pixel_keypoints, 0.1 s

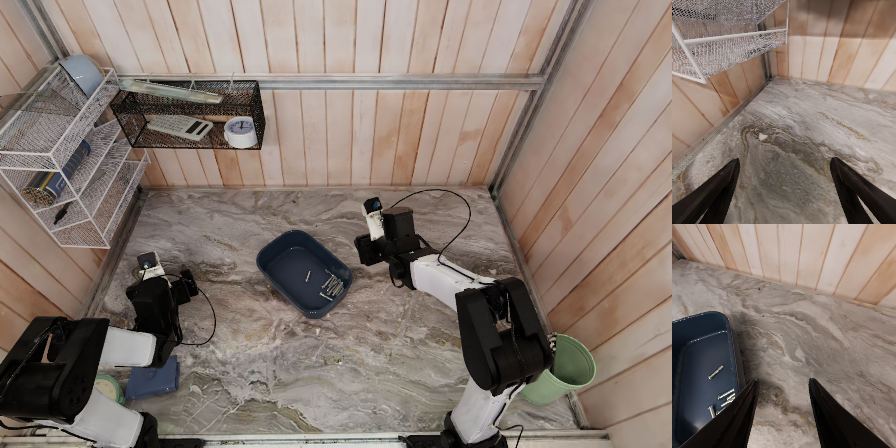R 79 39 952, -35 -16 92, 91 -29 30, 50. L -416 124 922, -35 -47 81, 93 -28 24, 86. Camera 883, 0 -64 -77

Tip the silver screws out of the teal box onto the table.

R542529507508527504529514506
